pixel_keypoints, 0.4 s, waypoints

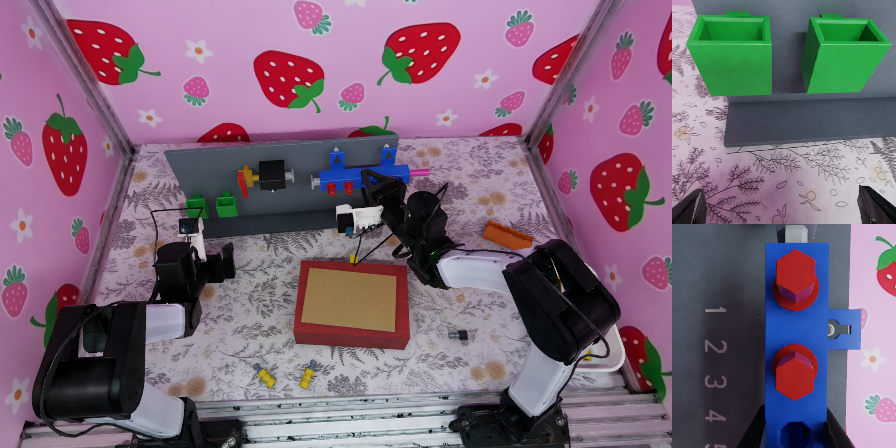R 64 -93 864, -51 -69 51, -1 -59 -81, 30. L -286 57 928, 0 -44 90, 100 -4 -2, 93. Camera 874, 1 -55 -84

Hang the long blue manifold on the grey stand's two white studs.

R563483503530430487530421515 L357582500
